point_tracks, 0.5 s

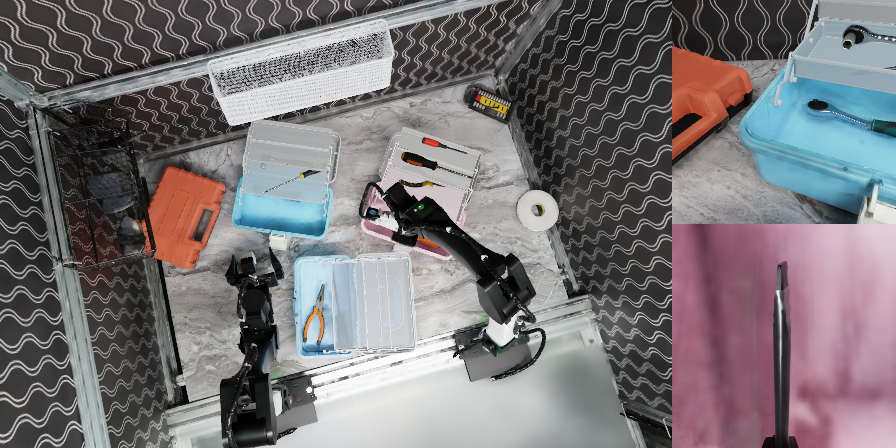R 189 19 1218, -2 17 99, 33 -93 16, 4. L -223 86 1157, -22 -84 50, 97 -22 6, 93. Camera 1246, 0 -17 -98
0: (411.3, 223.6, 1.099)
1: (401.6, 234.6, 1.216)
2: (404.2, 226.7, 1.220)
10: (258.9, 297.0, 1.097)
11: (273.8, 251.1, 1.161)
12: (232.2, 260.6, 1.153)

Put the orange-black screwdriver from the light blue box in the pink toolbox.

0: (412.1, 223.7, 1.108)
1: (403.2, 234.5, 1.224)
2: (405.4, 227.9, 1.228)
